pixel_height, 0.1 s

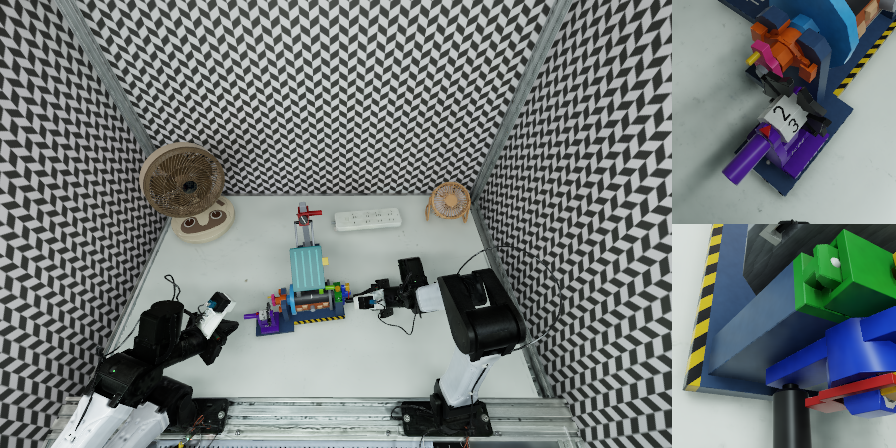R 57 831 403, -84 51 18, -11 -50 86, 14. L -253 725 284, 52 64 57, 73 0 -68, 0. Camera 871, -1 77 64, 100 1 0

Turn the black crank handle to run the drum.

R358295041501501500486 L233326146
